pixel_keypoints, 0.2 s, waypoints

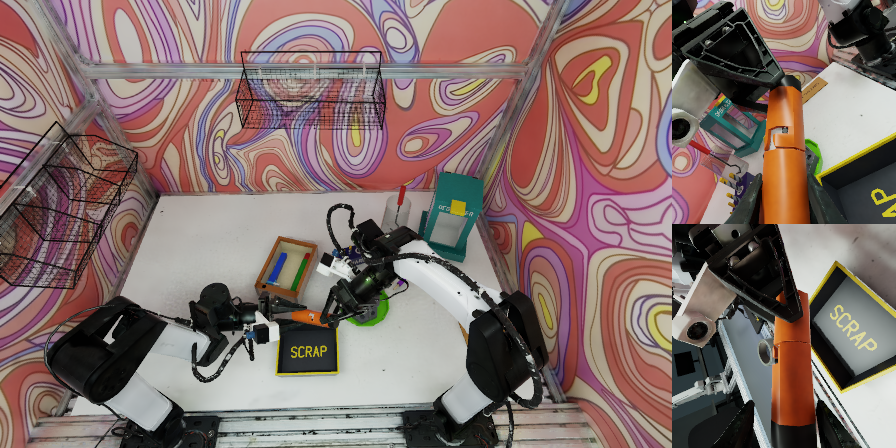R -12 201 723, -70 68 23, 47 19 86, 45. L -81 208 764, 100 -2 7, 2 100 7, 28. Camera 874, 0 -64 -77

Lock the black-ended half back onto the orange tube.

R547583482500640498517632504 L411639503465642505464629509
